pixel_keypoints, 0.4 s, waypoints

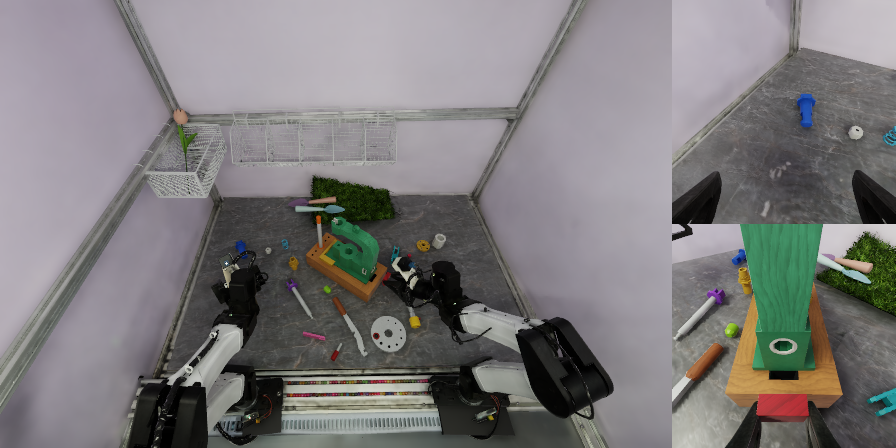R 168 174 861, -75 -15 65, 58 -63 52, 29. L -309 157 851, -46 -34 82, 86 -40 31, 91. Camera 888, 0 -63 -78

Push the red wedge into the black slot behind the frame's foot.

R581593515545577521547571503 L408608500418563500383588501
